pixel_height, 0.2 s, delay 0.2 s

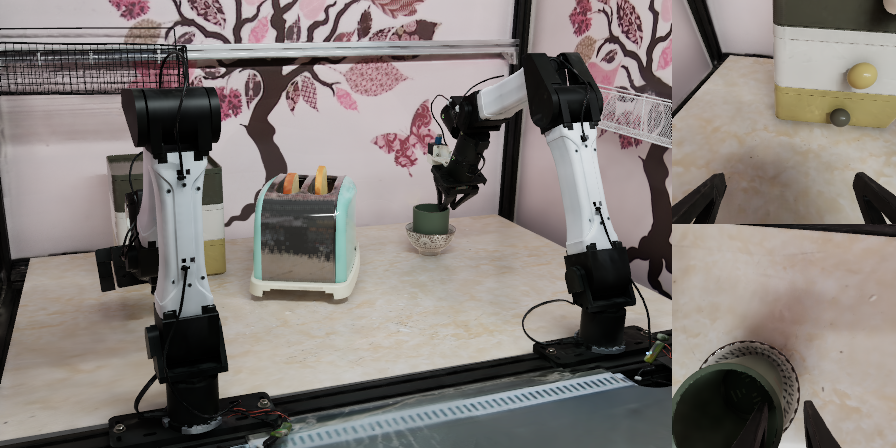R 236 385 1452, -19 88 44, 92 -1 40, 29. L -329 407 1128, -38 38 85, 91 -3 42, 94. Camera 488, 0 28 96, 100 0 0

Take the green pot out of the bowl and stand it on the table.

R447208096500500500499 L141266082
